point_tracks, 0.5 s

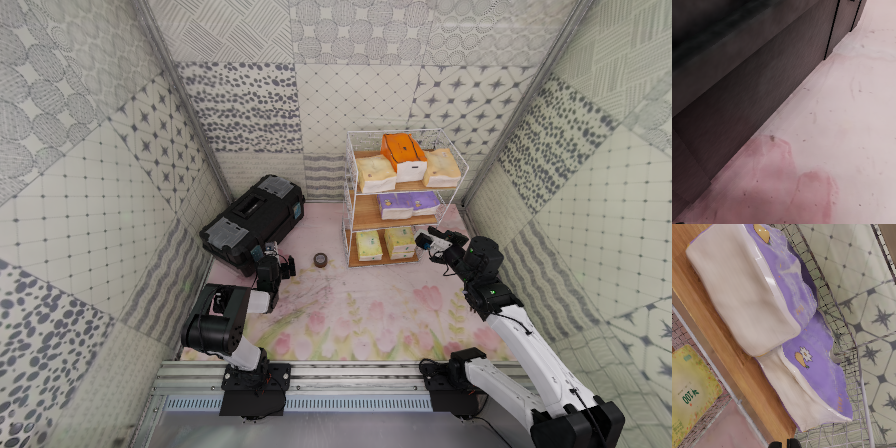R 289 19 742, -28 -61 74, 46 -77 -45, 4. L -224 139 955, -7 -38 92, 100 -8 4, 93. Camera 892, 1 -63 -77
0: (457.9, 258.9, 0.653)
1: (429.6, 233.5, 0.747)
2: (434.7, 227.3, 0.736)
10: (273.0, 278.0, 0.844)
11: (292.7, 258.6, 0.957)
12: (263.3, 261.2, 0.952)

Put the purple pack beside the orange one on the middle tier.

0: (452.7, 238.0, 0.676)
1: (424.1, 217.6, 0.772)
2: (425.3, 211.3, 0.756)
10: (273.0, 278.0, 0.844)
11: (292.7, 258.5, 0.957)
12: (263.3, 261.2, 0.952)
